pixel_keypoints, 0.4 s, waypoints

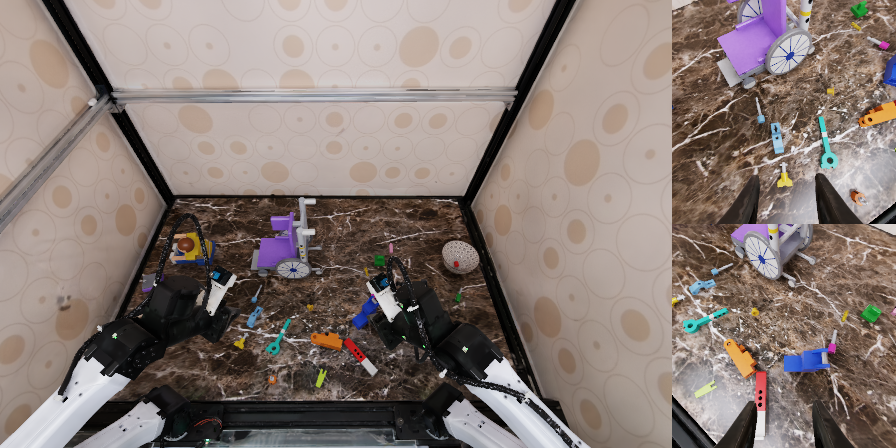R 97 207 724, -44 2 90, 79 -47 40, 41. L -250 198 732, 34 2 94, 86 39 -32, 40. Camera 888, 1 -64 -77

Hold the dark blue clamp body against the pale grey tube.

R576655500533644502550623498 L374638590405659570389645564
